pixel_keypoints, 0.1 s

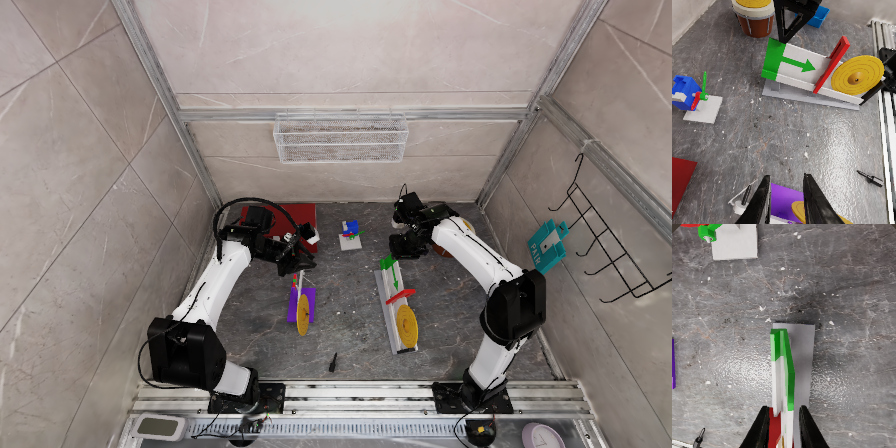R 193 99 864, -18 47 86, 98 -1 20, 23. L -72 104 774, 78 29 56, 23 69 -68, 24. Camera 901, 0 -64 -77

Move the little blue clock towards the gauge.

R582516469557542471572541474 L436540500476566496473544504
